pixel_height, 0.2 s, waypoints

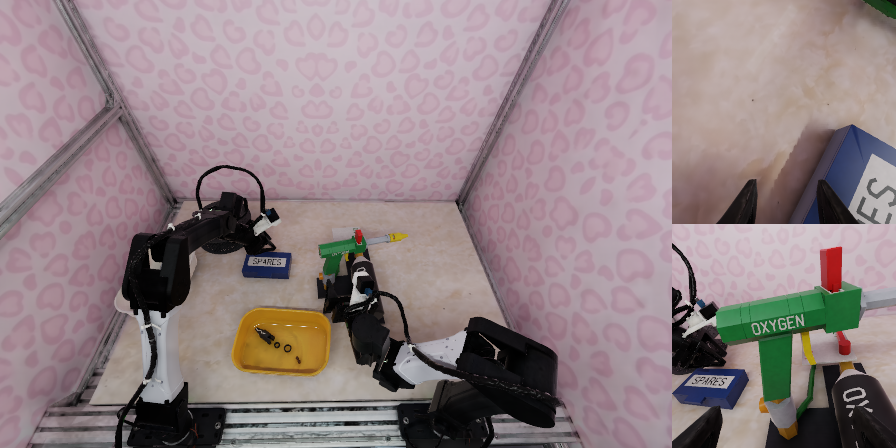R 46 661 385, -23 7 97, 96 20 21, 88. L -196 771 594, 57 76 29, 49 -3 -87, 41. Camera 828, 2 75 66, 100 -3 0

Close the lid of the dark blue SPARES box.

R346283167500500500501 L261243111503456502540
